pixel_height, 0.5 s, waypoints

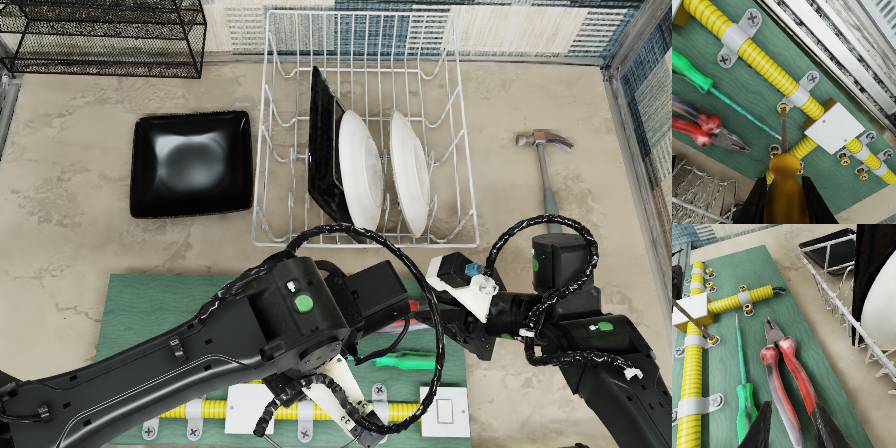R 140 737 218, -80 54 26, 36 9 93, 30. L -21 692 128, -2 100 0, -74 -2 -67, 24. Camera 881, 2 91 42, 100 -2 0

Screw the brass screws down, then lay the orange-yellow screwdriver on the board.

R428307144500501500499 L304369185499584498476
